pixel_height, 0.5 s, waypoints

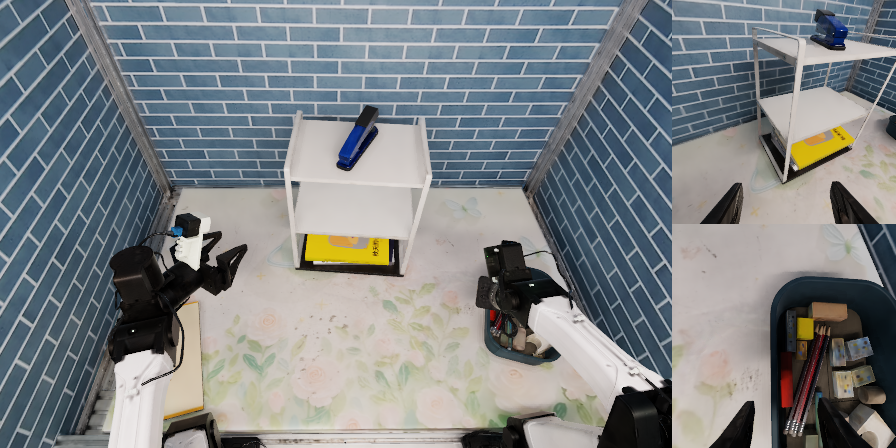R 379 774 434, 28 82 50, 95 -15 -28, 46. L -198 590 436, 53 17 83, 85 -6 -53, 62. Camera 890, 1 77 64, 100 -1 0

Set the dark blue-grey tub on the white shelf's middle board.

R497294119499500500499 L227255292510515499501
